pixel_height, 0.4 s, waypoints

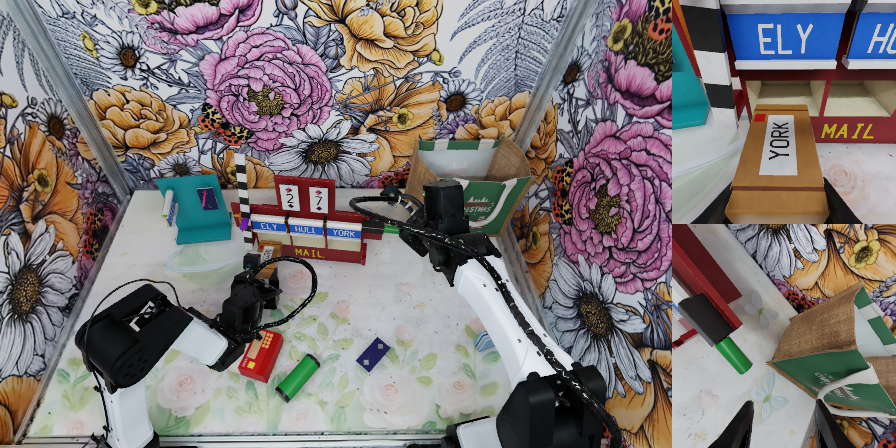R 178 627 552, -6 58 81, 66 -59 47, 42. L -173 808 534, 10 24 97, 99 1 -11, 55. Camera 885, 1 76 65, 100 -1 0

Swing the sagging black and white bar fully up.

R417218258500500500499 L265267083502501498489
